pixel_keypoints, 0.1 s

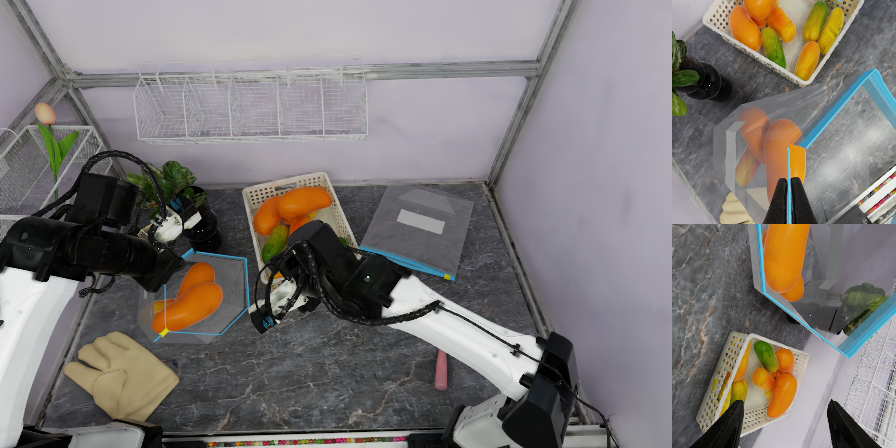R -102 95 712, -62 4 78, -48 -80 -34, 63. L -282 71 678, 25 20 95, 78 54 -32, 1. Camera 875, -1 -63 -77

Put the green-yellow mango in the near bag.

R501550570484582561462536587 L292546504347564502341556500
